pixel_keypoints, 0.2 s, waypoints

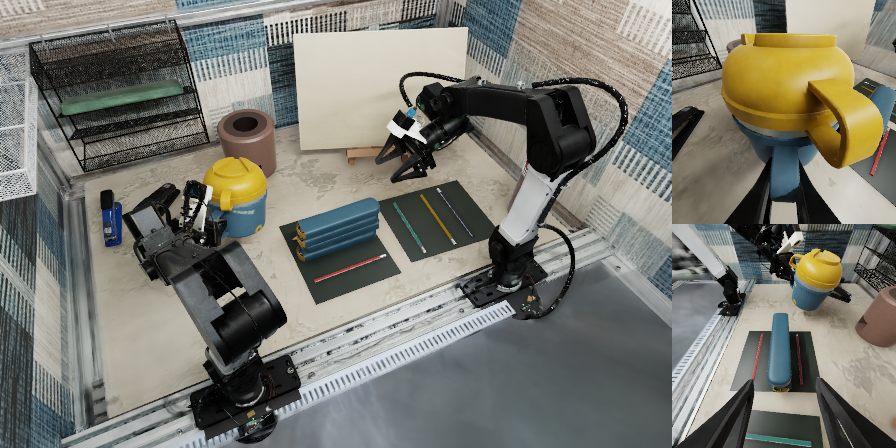R 117 -125 1007, -82 57 6, -42 -67 61, 66. L -249 0 956, 33 -35 88, 94 20 -27, 19. Camera 851, 0 -67 -74

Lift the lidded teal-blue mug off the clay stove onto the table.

R597370501563435498542399503 L352563539397528524390523521
